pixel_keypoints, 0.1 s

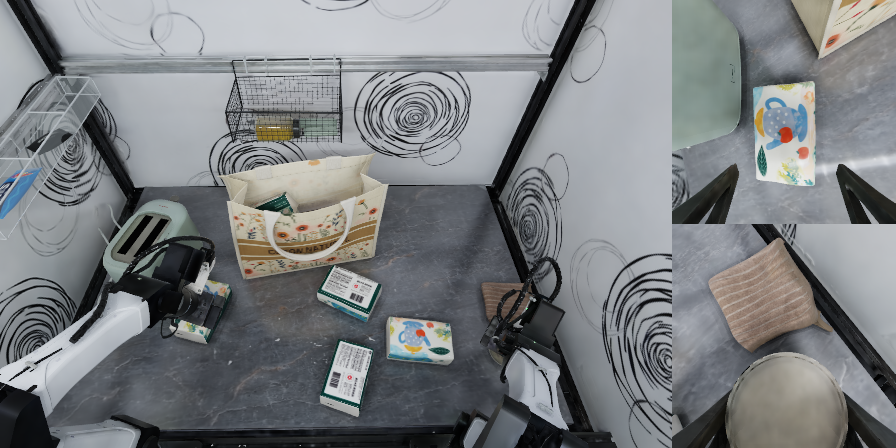R 394 262 853, 31 17 93, 83 43 -36, 79. L -310 177 848, -9 24 97, 95 32 1, 94. Camera 879, 1 -64 -77

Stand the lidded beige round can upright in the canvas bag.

R691670456661645461704680462 L344616500386633500335606500
